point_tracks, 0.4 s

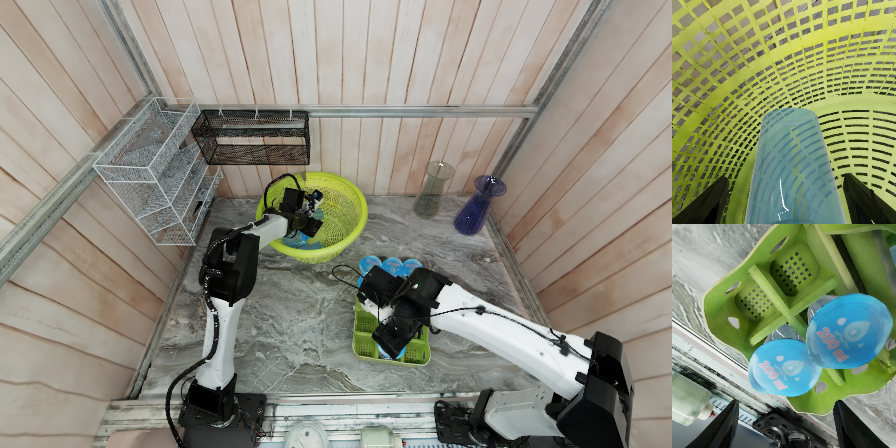R 139 271 640, 0 64 77, 71 -54 44, 67. L -97 -16 994, 27 -3 96, 80 57 -20, 82. Camera 799, 0 -64 -77
0: (404.0, 319.1, 0.547)
1: (382.8, 350.9, 0.621)
2: (405.2, 324.4, 0.659)
10: (296.5, 220.2, 0.879)
11: (320.6, 227.5, 0.984)
12: (299.2, 212.0, 1.005)

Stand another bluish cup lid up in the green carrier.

0: (404.6, 319.5, 0.545)
1: (383.0, 351.4, 0.618)
2: (405.8, 325.1, 0.656)
10: (296.6, 221.1, 0.881)
11: (320.7, 228.7, 0.986)
12: (299.3, 213.2, 1.008)
